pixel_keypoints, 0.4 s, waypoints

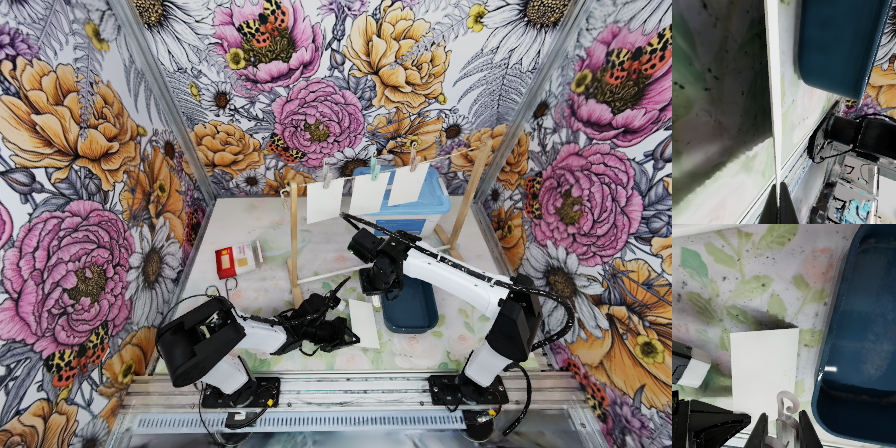R 107 186 803, -8 53 84, 99 -8 14, 19. L 57 333 814, 86 35 37, 51 -58 -64, 1. Camera 882, 0 -65 -76

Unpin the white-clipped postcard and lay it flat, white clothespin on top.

R540587519531617509540616504 L486659511524671508522672501
